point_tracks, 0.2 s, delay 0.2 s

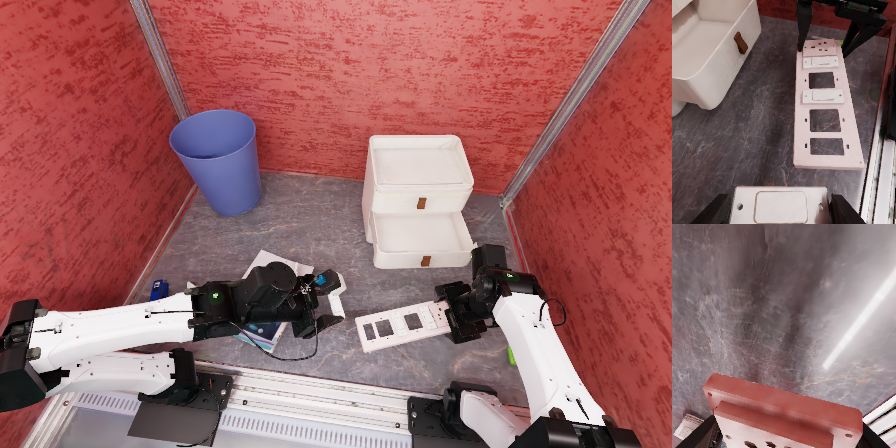R 253 218 721, -21 45 87, 22 89 -41, 70. L -6 171 647, 79 14 60, 28 78 -56, 56. Camera 821, 2 -62 -78
0: (474.4, 305.6, 0.617)
1: (436.9, 298.0, 0.740)
2: (450.8, 336.8, 0.703)
10: (282.3, 306.5, 0.575)
11: (338.4, 322.7, 0.626)
12: (328.3, 289.1, 0.668)

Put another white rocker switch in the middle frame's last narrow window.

0: (474.4, 305.7, 0.617)
1: (438.1, 301.4, 0.736)
2: (449.4, 333.1, 0.706)
10: (297.7, 316.4, 0.574)
11: (355.3, 321.6, 0.618)
12: (350.5, 305.8, 0.640)
